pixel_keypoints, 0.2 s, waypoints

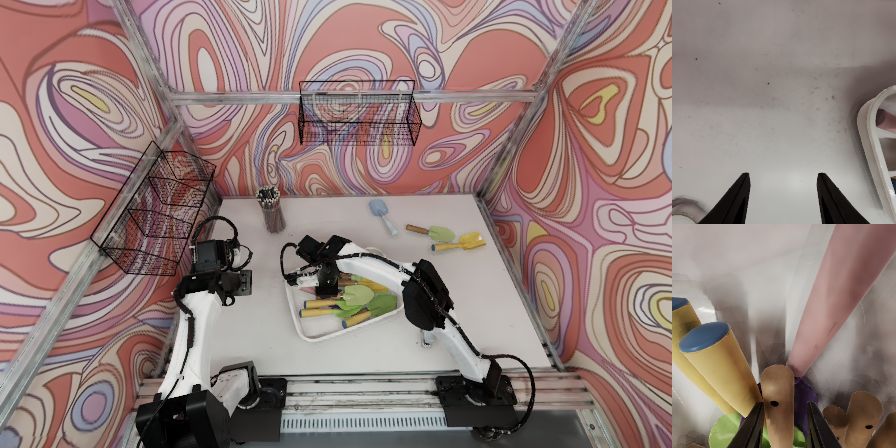R -39 216 898, -14 62 77, -2 -78 62, 33. L -274 167 806, -1 17 98, 100 -5 2, 50. Camera 892, -1 -63 -78

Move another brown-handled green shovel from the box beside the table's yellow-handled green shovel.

R491577513488613514488596508 L390589500416586500395588500
